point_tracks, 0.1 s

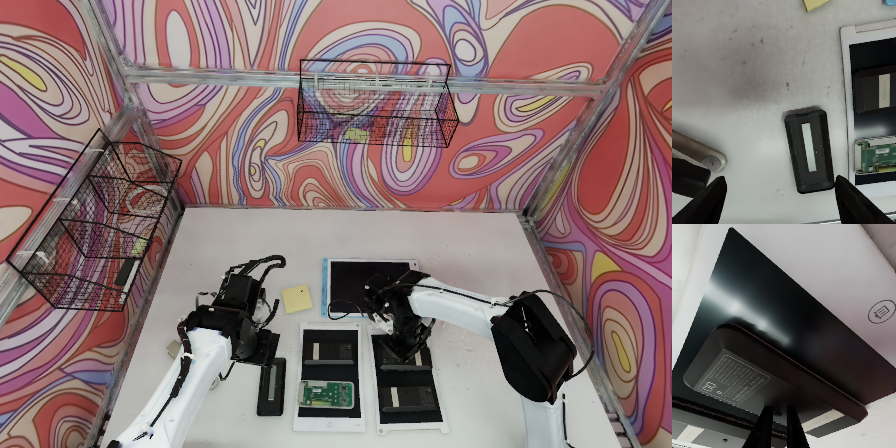R 165 315 881, 10 76 64, 77 -47 44, 12. L -180 270 792, 0 47 88, 99 13 -7, 75. Camera 894, 3 -66 -75
0: (406.4, 327.1, 0.804)
1: (400.7, 360.6, 0.874)
2: (409.8, 352.3, 0.888)
10: (238.6, 340.0, 0.686)
11: (273.5, 354.1, 0.788)
12: (230.5, 347.3, 0.795)

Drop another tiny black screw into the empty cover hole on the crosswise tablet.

0: (409.5, 325.3, 0.790)
1: (401.9, 358.0, 0.863)
2: (410.8, 349.9, 0.877)
10: (238.6, 339.9, 0.686)
11: (273.6, 354.1, 0.788)
12: (230.3, 347.2, 0.795)
